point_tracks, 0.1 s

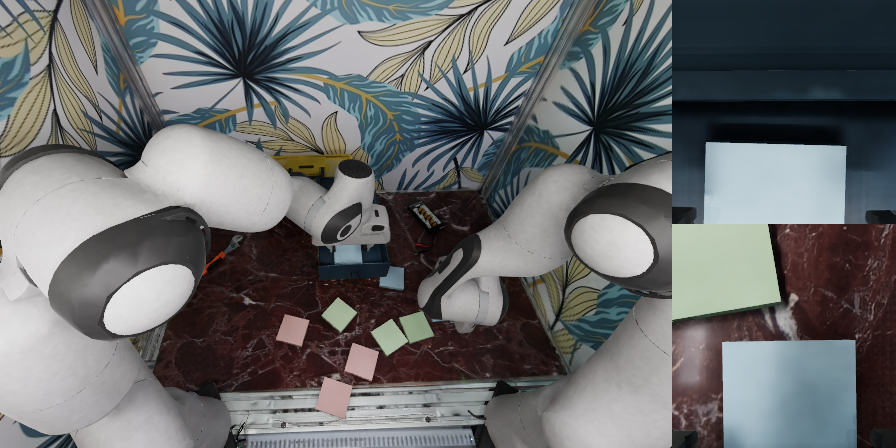R 326 235 885, -1 63 78, -12 -78 62, 77. L 37 64 821, -1 62 78, 100 -3 3, 77. Camera 872, 1 -63 -78
0: (460.6, 284.9, 0.791)
1: (453.2, 320.2, 0.855)
2: (441.6, 289.0, 0.915)
10: (351.7, 219.7, 0.727)
11: (367.3, 247.0, 0.822)
12: (331.8, 248.2, 0.819)

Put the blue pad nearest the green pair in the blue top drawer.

0: (458.6, 284.9, 0.795)
1: (451.4, 320.2, 0.858)
2: (439.7, 289.1, 0.918)
10: (353.5, 218.7, 0.727)
11: (368.9, 246.3, 0.823)
12: (333.0, 247.8, 0.818)
